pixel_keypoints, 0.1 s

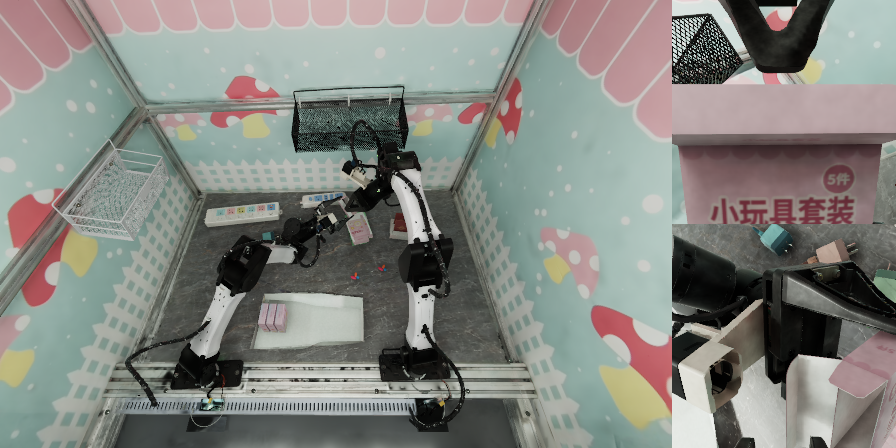R 46 -55 863, -67 38 64, 48 -45 76, 23. L 29 -57 953, 84 -53 -7, 54 83 13, 65. Camera 922, -2 -60 -80

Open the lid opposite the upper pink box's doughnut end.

R545446498512478495519467503 L479503500514489499503462501
